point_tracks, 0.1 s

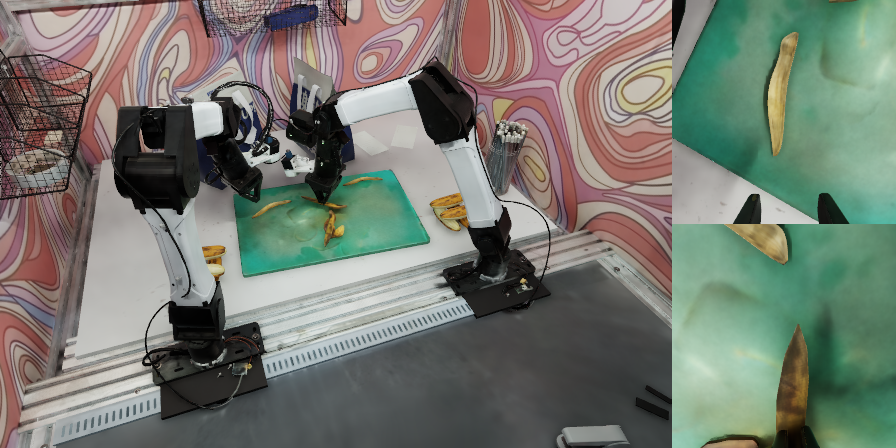R -33 -62 1052, -10 72 69, 43 -59 68, 9. L -201 -71 986, 19 53 82, 71 50 -49, 33. Camera 709, -1 -74 -67
0: (327.3, 160.1, 0.970)
1: (320.4, 202.5, 1.042)
2: (325.5, 196.1, 1.062)
10: (230.5, 160.3, 0.887)
11: (257.9, 199.1, 0.973)
12: (244.1, 188.6, 0.999)

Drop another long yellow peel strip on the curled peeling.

0: (333.1, 158.8, 0.933)
1: (323.6, 199.9, 1.013)
2: (329.7, 194.6, 1.028)
10: (226.5, 152.8, 0.914)
11: (254.8, 193.6, 0.991)
12: (244.4, 182.7, 1.023)
